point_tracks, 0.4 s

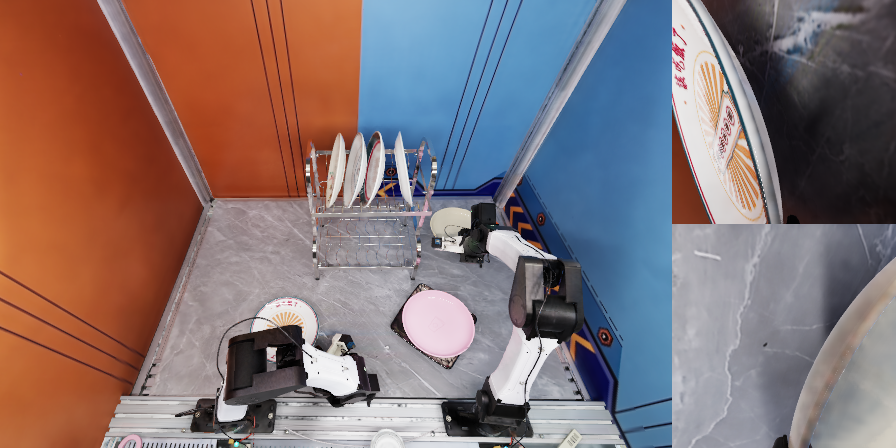R 412 85 987, 9 22 97, 11 -97 21, 4. L -87 352 824, -51 -9 85, 38 87 32, 5. Camera 889, -2 -64 -77
0: (476.2, 244.3, 0.871)
1: (463.0, 253.7, 0.984)
2: (463.1, 246.5, 0.990)
10: (325.0, 377.2, 0.722)
11: (305.6, 357.6, 0.828)
12: (301.8, 350.8, 0.820)

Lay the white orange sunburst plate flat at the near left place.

0: (481.9, 250.6, 0.831)
1: (468.5, 263.3, 0.941)
2: (468.7, 257.0, 0.947)
10: (324.4, 377.9, 0.728)
11: (306.8, 360.2, 0.837)
12: (300.8, 350.0, 0.825)
